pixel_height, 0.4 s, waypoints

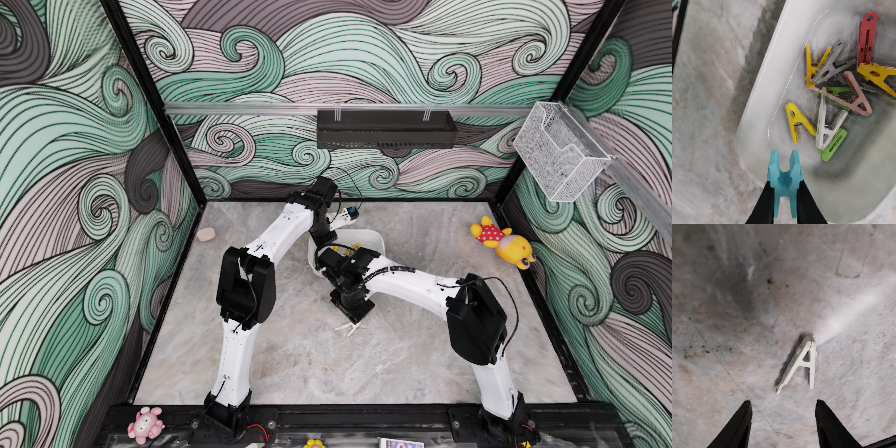R 43 805 369, -5 100 2, 70 5 -71, 45. L -26 748 592, 16 92 35, 41 27 -87, 15. Camera 872, 1 76 65, 100 -1 0

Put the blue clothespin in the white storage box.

R354319053496519494503 L328233111505514505485
